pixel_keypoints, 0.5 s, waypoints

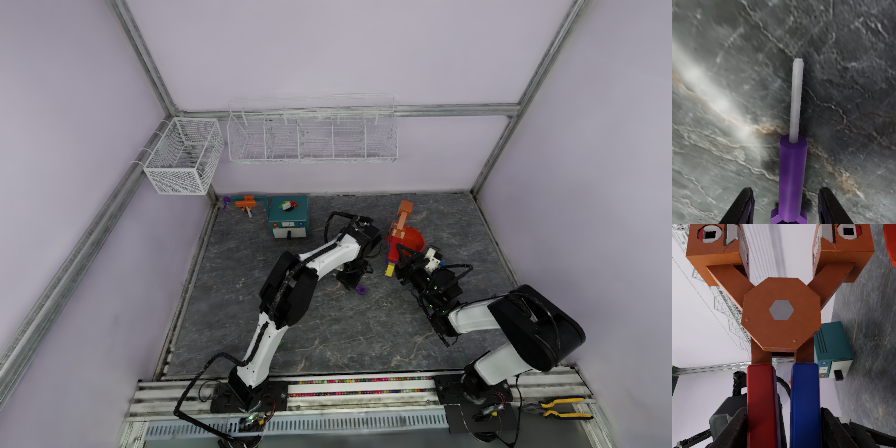R 191 86 846, -49 -69 53, -15 66 73, 40. L 51 196 921, -1 63 78, 51 -66 54, 40. Camera 873, 0 -63 -78

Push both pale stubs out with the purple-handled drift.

R587588500562539518560545483 L518561513519579508512596515
